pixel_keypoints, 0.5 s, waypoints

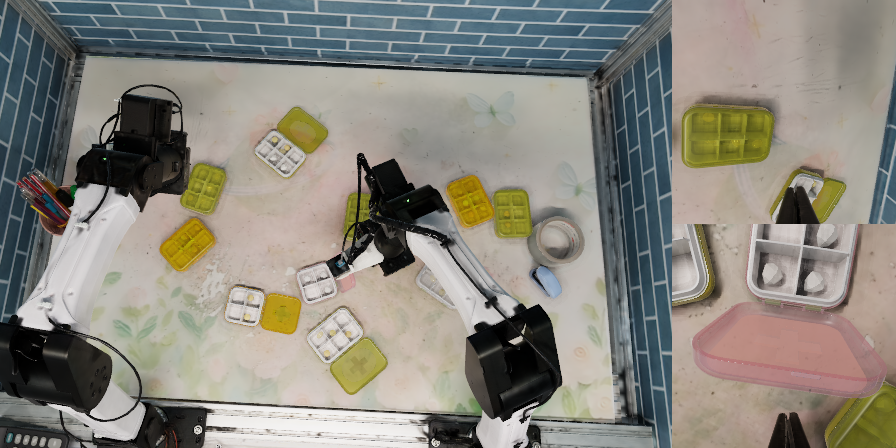R 63 66 908, -29 39 88, -47 -85 22, 1. L -280 -119 855, -5 -22 97, 12 -97 -22, 1. Camera 948, 0 -23 -97

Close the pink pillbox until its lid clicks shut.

R544523486524566487517547488 L323411500344390499344411501
